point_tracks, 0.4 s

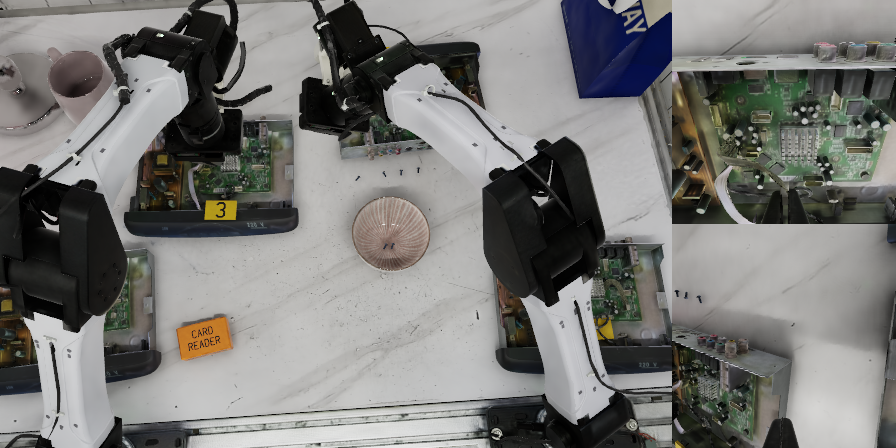R -40 -155 857, -50 10 86, 87 6 49, 0. L -179 -98 847, 0 34 94, 100 -1 0, 4. Camera 833, 0 -32 -95
0: (350.9, 98.2, 0.754)
1: (303.9, 120.6, 0.852)
2: (315.6, 122.5, 0.862)
10: (198.1, 117.3, 0.734)
11: (224.4, 158.3, 0.847)
12: (208.4, 158.5, 0.847)

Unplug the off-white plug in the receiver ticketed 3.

0: (421.4, 67.6, 0.734)
1: (388.4, 99.8, 0.849)
2: (401.2, 99.7, 0.853)
10: (240.0, 132.6, 0.735)
11: (259.1, 170.9, 0.848)
12: (245.8, 171.1, 0.848)
